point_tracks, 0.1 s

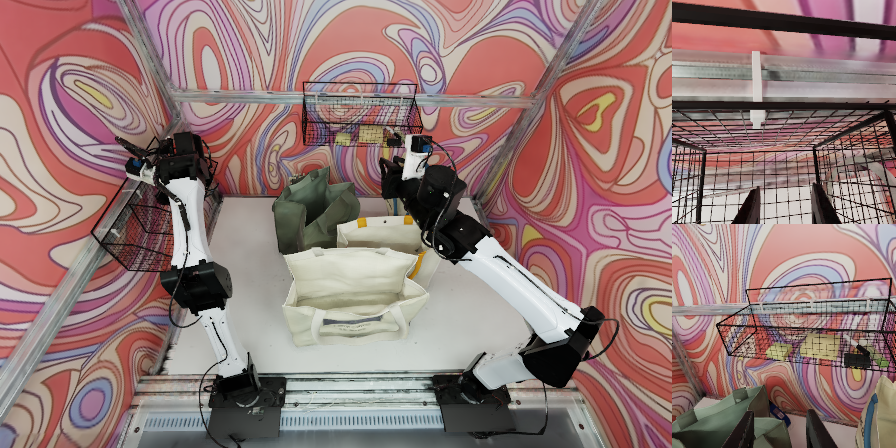R 127 -147 654, -33 -74 59, 93 -15 33, 35. L -466 -74 749, -80 22 56, 11 -87 48, 30. Camera 886, 1 -63 -78
0: (414.8, 196.4, 0.583)
1: (379.5, 163.0, 0.645)
2: (399.6, 161.2, 0.663)
10: (186.0, 183.3, 0.682)
11: (167.9, 189.1, 0.762)
12: (160.4, 204.3, 0.737)

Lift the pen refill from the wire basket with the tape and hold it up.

0: (415.5, 198.5, 0.579)
1: (380.6, 163.9, 0.641)
2: (401.1, 162.5, 0.659)
10: (190.8, 188.0, 0.709)
11: (168.9, 195.9, 0.780)
12: (162.6, 210.4, 0.753)
